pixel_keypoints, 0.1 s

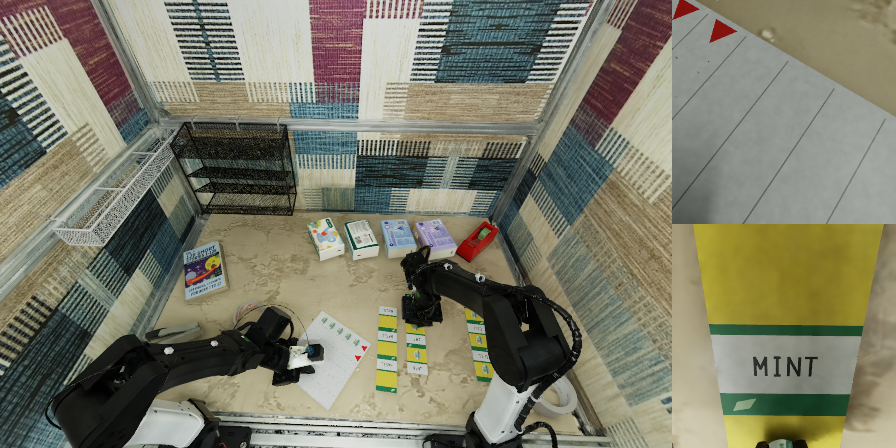R 227 284 853, 2 70 71, 99 7 -9, 12. L -68 377 773, 66 53 53, -3 73 -69, 0. Camera 834, -1 -69 -72

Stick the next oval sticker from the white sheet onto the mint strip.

R587616500572648501587649499 L437699502471727503472715503
